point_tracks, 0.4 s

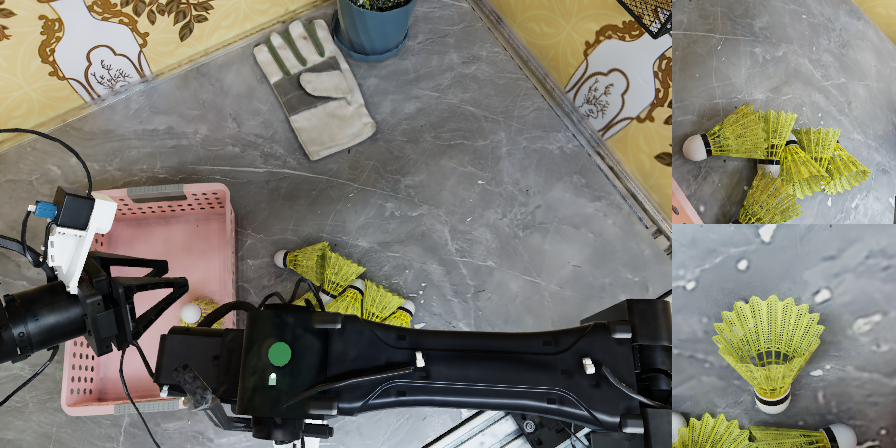R -43 178 576, -3 35 93, -100 4 -5, 83. L -182 58 539, 76 -25 60, 64 29 -71, 50. Camera 745, 0 -33 -95
0: (293.0, 372.9, 0.464)
1: (343.7, 379.1, 0.579)
2: (252.3, 383.6, 0.574)
10: (38.6, 318.7, 0.467)
11: (178.7, 290.9, 0.514)
12: (151.8, 266.8, 0.564)

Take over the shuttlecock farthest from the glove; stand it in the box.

0: (297.2, 375.5, 0.463)
1: (352.1, 376.5, 0.577)
2: (260.4, 383.7, 0.576)
10: (38.5, 318.8, 0.467)
11: (178.4, 290.8, 0.514)
12: (151.8, 266.9, 0.563)
